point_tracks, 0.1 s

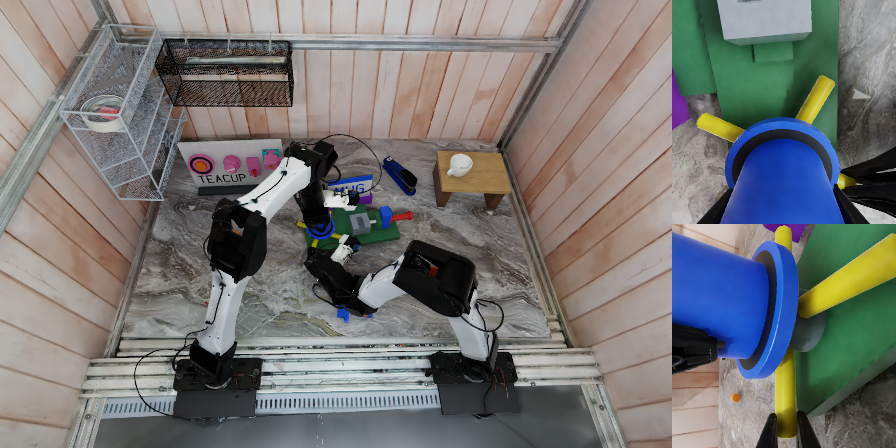R -64 77 1027, -42 -48 77, 46 62 64, 13. L -44 -10 1021, 13 54 83, 12 82 -55, 56. Camera 950, 2 -54 -84
0: (330.4, 277.7, 0.935)
1: (309.9, 248.6, 1.017)
2: (315.8, 255.3, 1.038)
10: (311.9, 193.7, 0.921)
11: (321.3, 231.9, 0.999)
12: (318.7, 209.1, 1.042)

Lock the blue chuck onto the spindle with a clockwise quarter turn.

0: (330.4, 277.7, 0.935)
1: (311.0, 249.9, 1.021)
2: (314.7, 254.0, 1.033)
10: (311.9, 193.7, 0.921)
11: (320.7, 226.3, 1.009)
12: (319.3, 214.3, 1.032)
